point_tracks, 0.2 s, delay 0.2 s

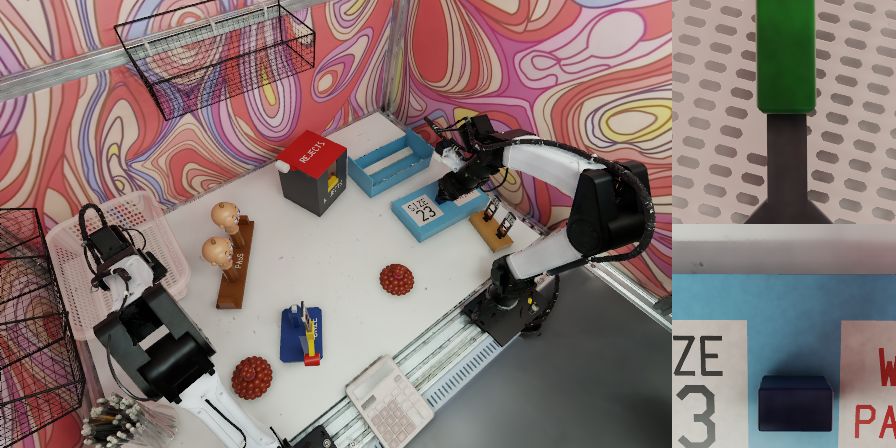R 310 -88 928, -16 30 94, 86 -42 28, 60. L -473 138 847, -38 25 89, 64 -62 44, 37. Camera 805, -1 -58 -81
0: (474.9, 171.5, 0.815)
1: (439.5, 197.2, 0.917)
2: (462.2, 185.5, 0.939)
10: (136.9, 274.3, 0.740)
11: (154.1, 272.0, 0.860)
12: (133.3, 288.2, 0.834)

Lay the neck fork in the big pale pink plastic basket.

0: (467.4, 173.9, 0.845)
1: (432.8, 196.6, 0.948)
2: (455.2, 185.0, 0.970)
10: (139.5, 276.0, 0.749)
11: (148.9, 278.3, 0.861)
12: (141.8, 283.9, 0.852)
